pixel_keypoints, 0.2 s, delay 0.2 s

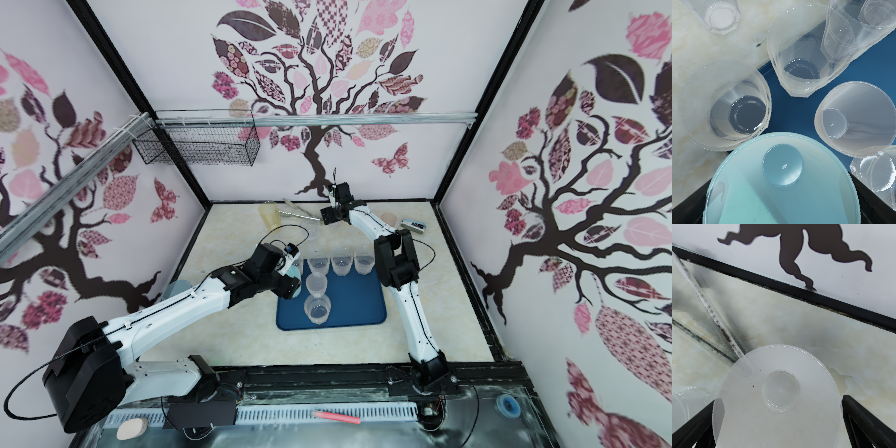R -7 -47 970, -28 -1 96, 92 -30 26, 89. L -156 177 738, 33 17 93, 82 44 -37, 78. Camera 800, 0 -64 -77

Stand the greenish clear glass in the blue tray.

R506482514485489510510477513 L432587515461592520445575507
